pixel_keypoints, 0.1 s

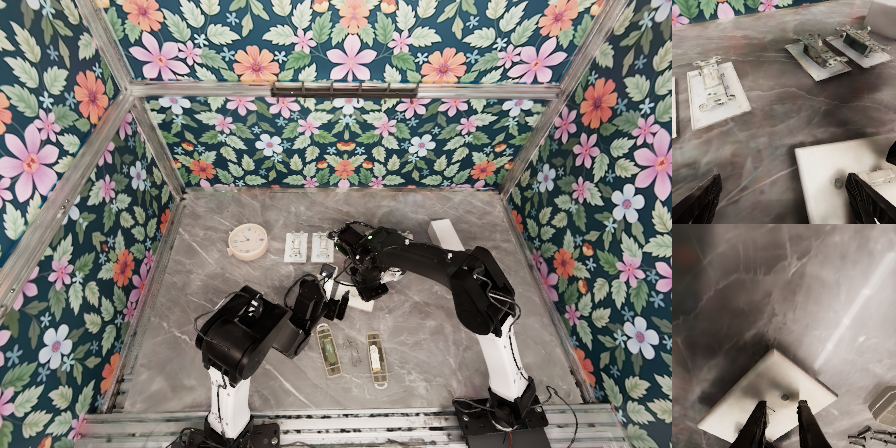R 81 194 962, -2 61 79, 43 72 -55, 23. L -13 178 983, 38 -33 86, 90 35 -26, 91. Camera 923, 2 -61 -79

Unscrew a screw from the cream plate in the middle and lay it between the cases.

R533576510527602506532617510 L476633504513615505476589508
